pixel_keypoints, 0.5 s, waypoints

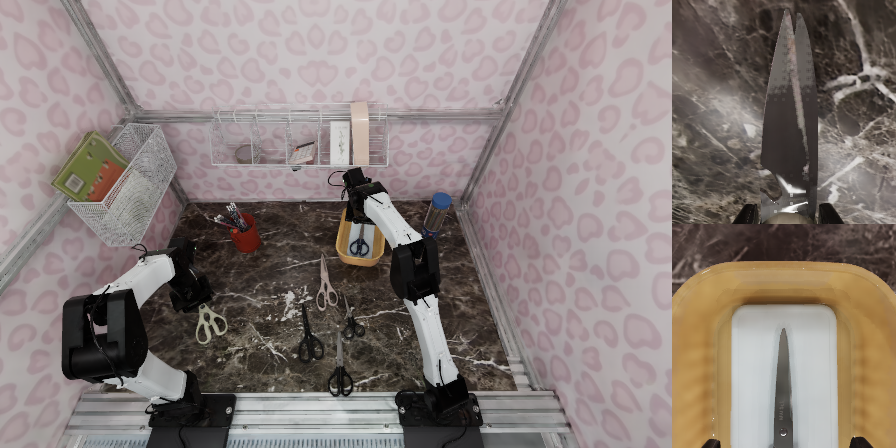R 93 -21 1016, 9 22 97, 98 13 -13, 56. L -396 244 874, 1 65 76, 83 -43 36, 27. Camera 885, -1 -64 -77

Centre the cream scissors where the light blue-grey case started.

R527477500515489501539493499 L304640404329661413325672418
